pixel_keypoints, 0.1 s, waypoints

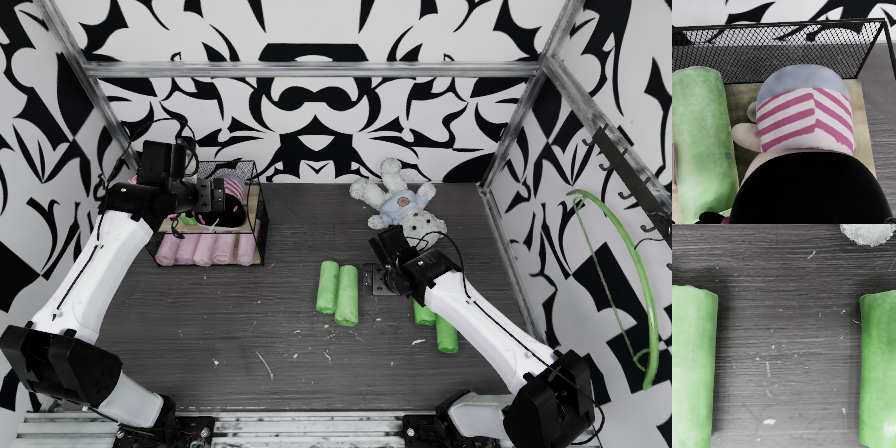R 126 128 839, -1 16 99, 100 0 1, 86. L -302 -72 813, 0 -16 99, 100 2 0, 86. Camera 899, 2 -62 -79

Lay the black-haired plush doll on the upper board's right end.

R564582500529583499578582501 L333482458384460458332458459
